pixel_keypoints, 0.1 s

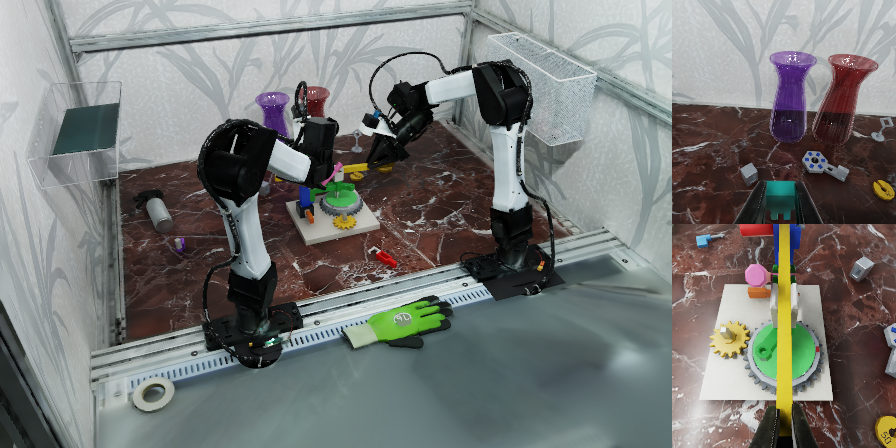R 91 -158 1437, -72 67 18, -35 -57 74, 10. L -99 -197 1351, -36 -39 85, 93 -25 27, 19. Camera 861, 0 -80 -60

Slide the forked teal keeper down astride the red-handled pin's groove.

R568362500536413503533407498 L479406501467382498460384502
